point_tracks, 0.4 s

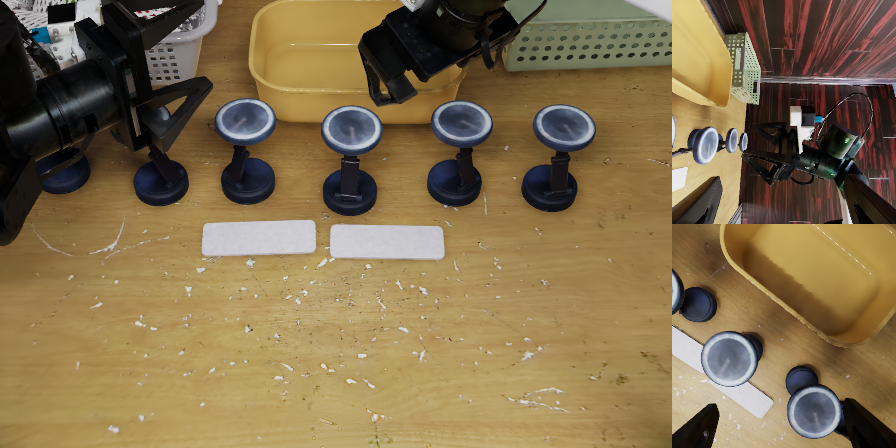R 77 -143 846, -23 33 92, 79 -49 38, 88. L -122 -152 773, 79 -47 40, 0 -65 -76, 86. Camera 726, 0 -63 -78
0: (463.7, 1.9, 0.736)
1: (373.2, 97.2, 0.826)
2: (459.8, 48.9, 0.866)
10: (68.6, 105.4, 0.725)
11: (186.9, -3.8, 0.733)
12: (201.6, 94.5, 0.813)

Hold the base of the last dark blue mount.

0: (470.4, -1.9, 0.729)
1: (375.4, 92.9, 0.817)
2: (463.0, 45.8, 0.859)
10: (68.6, 105.5, 0.725)
11: (186.8, -5.0, 0.732)
12: (201.7, 95.6, 0.814)
